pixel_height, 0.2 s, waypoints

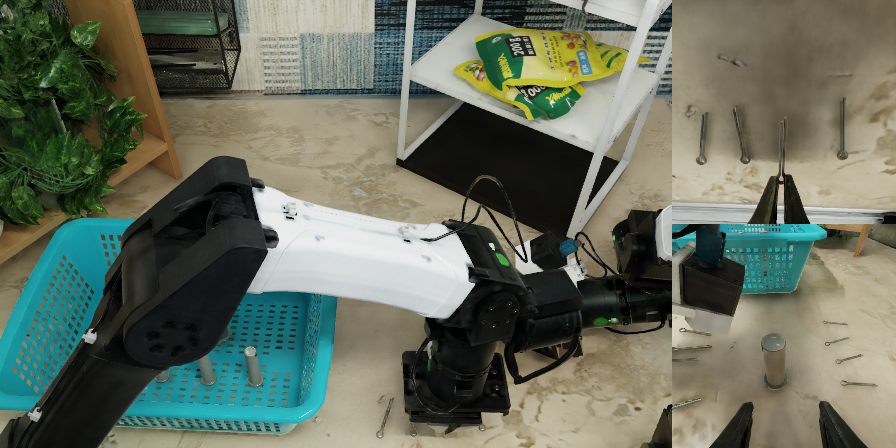R 186 668 489, -93 36 13, 14 0 99, 50. L 106 681 354, -3 100 -1, 100 3 -2, 7. Camera 713, -1 72 69, 100 2 0

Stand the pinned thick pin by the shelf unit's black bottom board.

R500314044500500500499 L447414049501500497493
